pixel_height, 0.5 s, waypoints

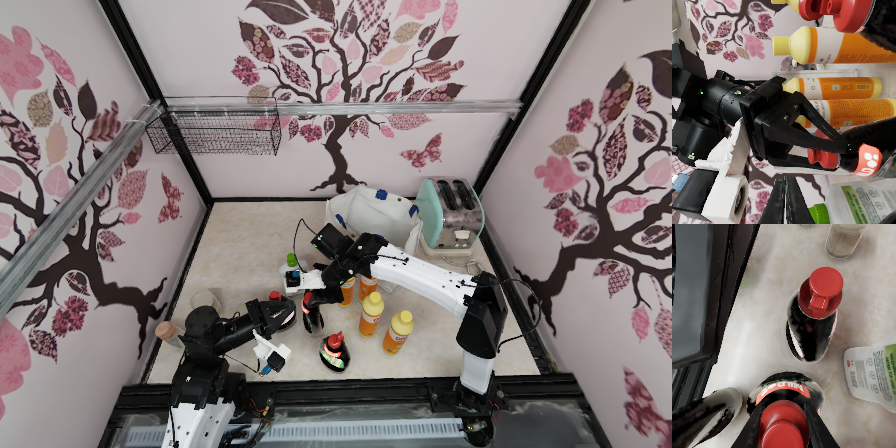R -66 672 308, -59 79 -18, -26 3 97, 29. L -109 619 265, 85 9 52, -8 100 -5, 0. Camera 856, 0 76 64, 100 0 0

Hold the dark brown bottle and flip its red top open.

R311303207500503507471 L289306237
